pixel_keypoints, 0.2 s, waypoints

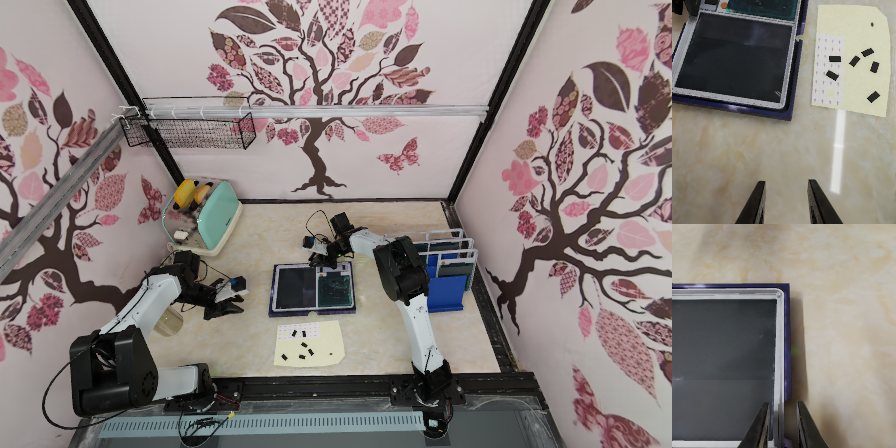R -86 138 994, -77 44 46, -6 -77 64, 19. L -290 243 821, 60 42 68, 19 74 -64, 29. Camera 892, -1 -64 -77

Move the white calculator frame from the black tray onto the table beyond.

R502540504476565508476555501 L367606499403630503404612496
